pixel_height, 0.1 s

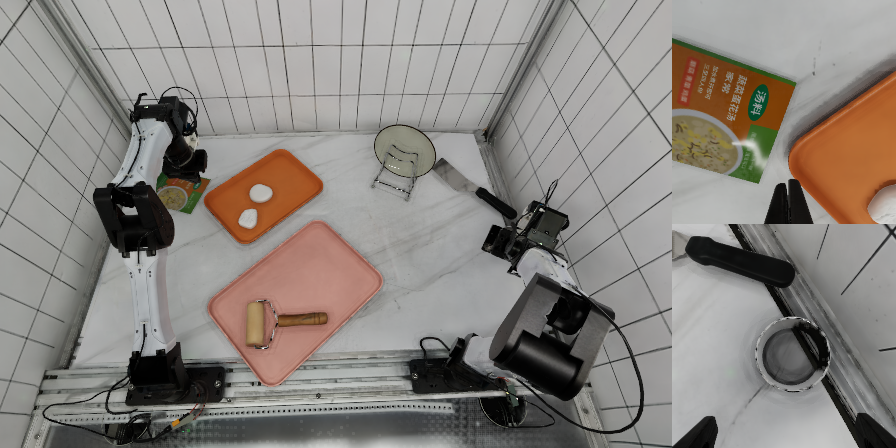R 445 771 404, 28 80 54, 89 -1 -45, 91. L -375 764 602, 0 99 12, 100 -1 7, 0. Camera 847, 1 86 52, 100 -1 0

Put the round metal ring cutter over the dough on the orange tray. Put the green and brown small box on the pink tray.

R516238090508502497501 L196179082500500500501
